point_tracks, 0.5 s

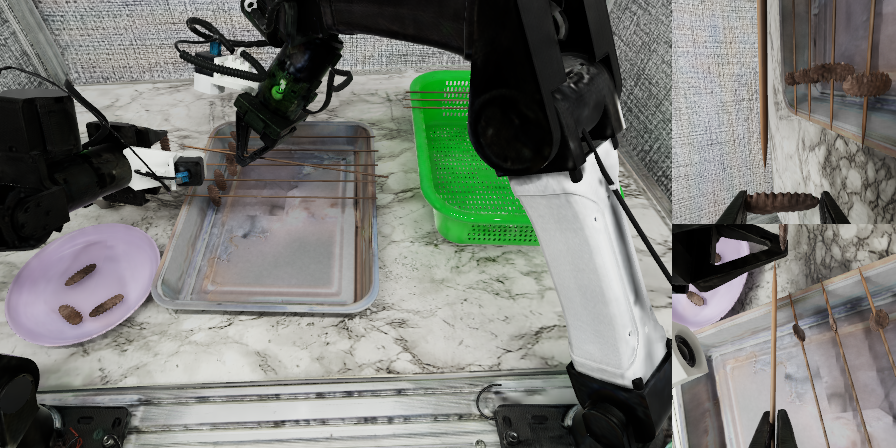R -125 -93 572, -57 64 51, 28 -43 86, 2. L -253 -108 602, 27 -40 88, -3 91 42, 42. Camera 500, -2 -66 -75
0: (289.7, 84.6, 0.511)
1: (240.9, 158.4, 0.563)
2: (248.4, 153.8, 0.582)
10: (95.4, 173.1, 0.497)
11: (163.3, 169.4, 0.615)
12: (157.1, 127.4, 0.589)

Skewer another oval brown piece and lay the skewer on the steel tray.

0: (285.4, 87.6, 0.517)
1: (237.7, 159.2, 0.571)
2: (244.6, 154.7, 0.588)
10: (96.5, 172.7, 0.497)
11: (164.5, 166.3, 0.614)
12: (157.3, 125.1, 0.587)
